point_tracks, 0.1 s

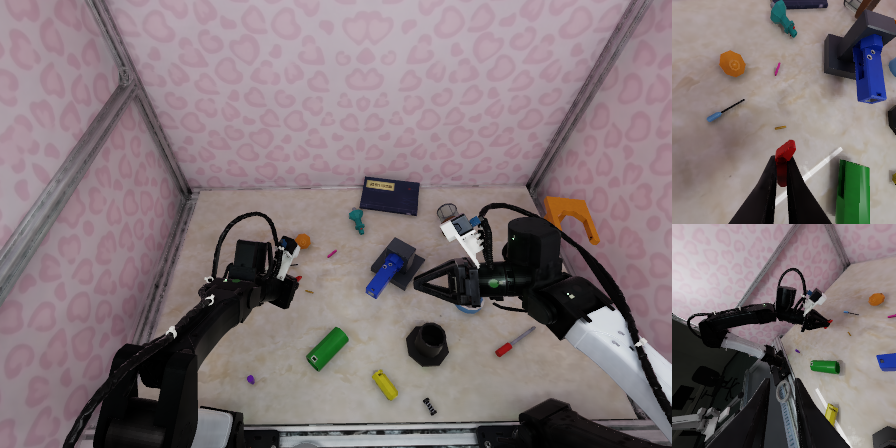R 151 103 634, -97 8 23, 22 -7 97, 26. L -105 147 871, 43 9 90, 86 28 -44, 11. Camera 871, 0 -63 -78
0: (494.6, 279.4, 0.607)
1: (421.6, 285.9, 0.612)
2: (421.5, 279.8, 0.657)
10: (262.1, 288.4, 0.763)
11: (297.7, 287.3, 0.864)
12: (287.3, 282.7, 0.878)

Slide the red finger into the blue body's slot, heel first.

0: (493.9, 277.5, 0.583)
1: (418.0, 276.3, 0.585)
2: (417.5, 275.4, 0.629)
10: (265.1, 284.3, 0.737)
11: (304.9, 276.4, 0.833)
12: (299.0, 271.5, 0.842)
